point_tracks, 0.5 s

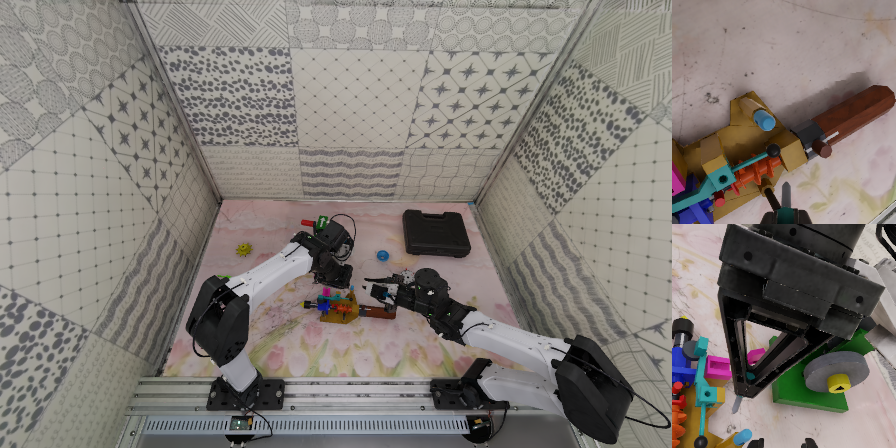R 93 173 777, -82 -17 54, 26 -96 9, 15. L 26 181 817, 42 55 72, 83 10 -56, 10. Camera 888, 2 -64 -77
0: (409.2, 297.7, 0.713)
1: (367.0, 290.4, 0.776)
2: (370.1, 278.3, 0.779)
10: (327.0, 267.1, 0.730)
11: (349.0, 285.4, 0.809)
12: (340.5, 283.1, 0.826)

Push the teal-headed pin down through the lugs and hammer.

0: (417.9, 320.0, 0.711)
1: (378.1, 311.5, 0.790)
2: (381.0, 299.5, 0.794)
10: (333.9, 267.0, 0.735)
11: (340.6, 288.5, 0.823)
12: (335.1, 285.4, 0.831)
